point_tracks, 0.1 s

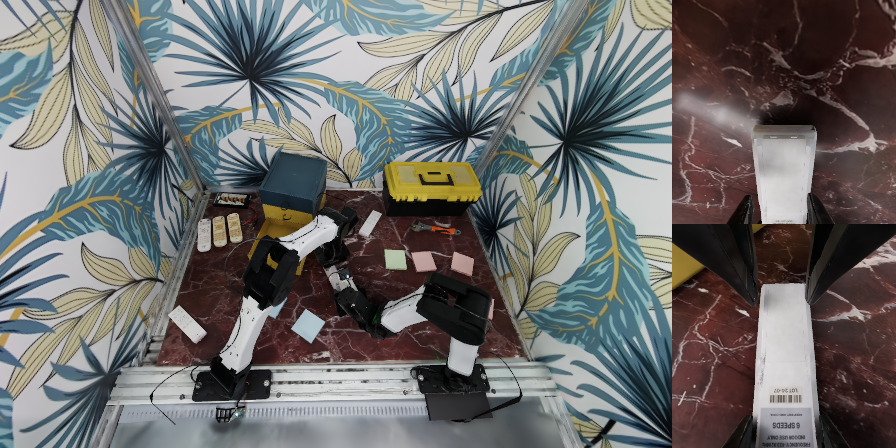R 19 222 943, -36 -24 90, 91 -32 28, 40. L -16 142 959, -4 62 79, 90 -32 30, 32. Camera 901, 5 -60 -80
0: (356.8, 308.1, 0.835)
1: (333.5, 293.3, 0.935)
2: (349.4, 286.5, 0.952)
10: (332.4, 245.8, 0.865)
11: (338.1, 262.6, 0.967)
12: (324.4, 268.1, 0.951)

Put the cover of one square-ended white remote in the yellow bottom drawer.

0: (356.9, 308.3, 0.836)
1: (339.1, 291.6, 0.942)
2: (344.4, 289.3, 0.947)
10: (332.5, 247.9, 0.882)
11: (338.2, 265.2, 0.982)
12: (325.0, 270.5, 0.967)
